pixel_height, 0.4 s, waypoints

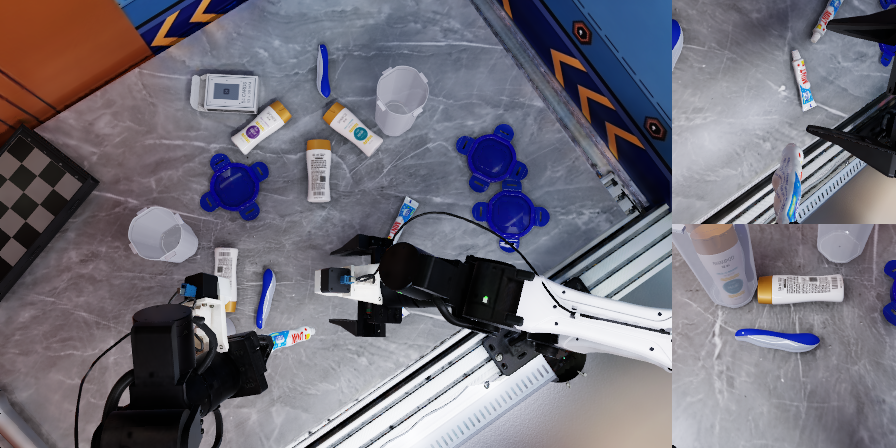R 7 866 32, -76 64 0, 2 3 100, 92. L -91 770 -46, 47 83 30, 83 -53 18, 2. Camera 1023, 0 99 14, 100 0 0

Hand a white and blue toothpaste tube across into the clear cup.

R266224103500512481501 L203354258484481546498
